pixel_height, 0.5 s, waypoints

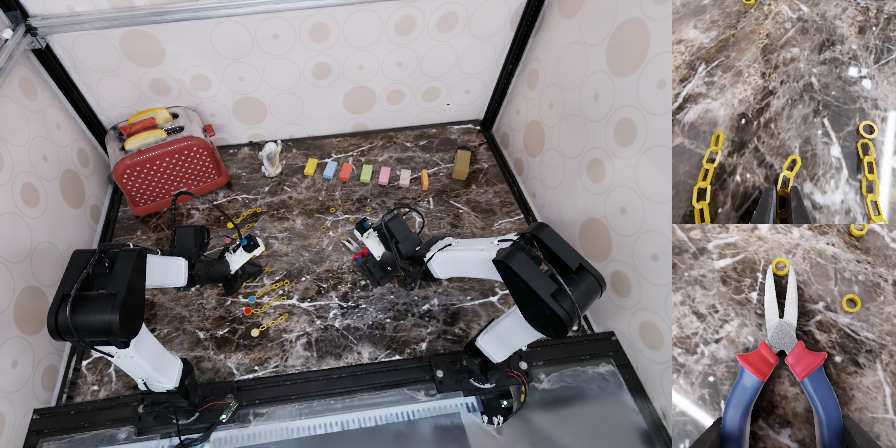R 72 839 460, -35 84 42, 76 0 65, 65. L -215 845 449, 67 65 36, 46 1 -89, 9. Camera 859, -2 82 57, 100 2 0

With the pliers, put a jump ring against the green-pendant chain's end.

R373259038505500505459 L257270013500500500499
